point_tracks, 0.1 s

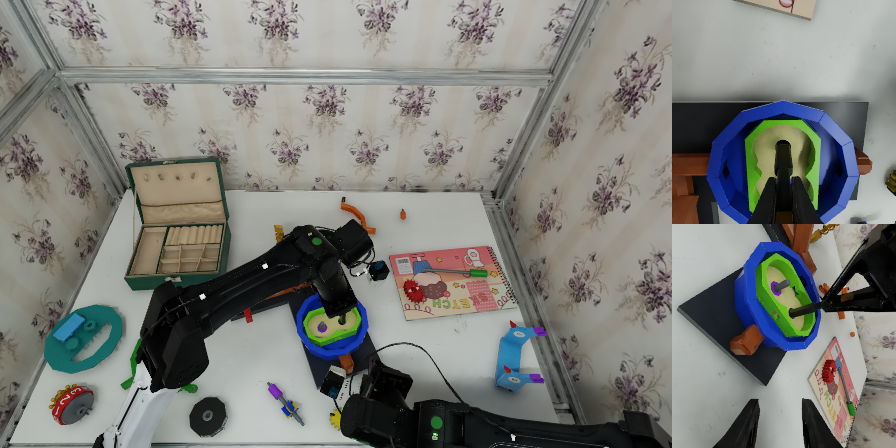R 67 281 749, -21 -22 95, 37 -92 -13, 30. L 15 175 841, 22 56 80, 36 71 -60, 9. Camera 867, 2 -65 -76
0: (392.7, 414.3, 0.634)
1: (365.9, 382.8, 0.752)
2: (376.0, 359.8, 0.745)
10: (329.6, 280.8, 0.745)
11: (345.4, 311.6, 0.832)
12: (340.3, 300.0, 0.850)

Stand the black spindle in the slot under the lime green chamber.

0: (392.7, 414.4, 0.634)
1: (365.8, 382.9, 0.752)
2: (376.0, 359.7, 0.745)
10: (329.6, 280.9, 0.747)
11: (344.8, 309.8, 0.837)
12: (341.3, 302.1, 0.849)
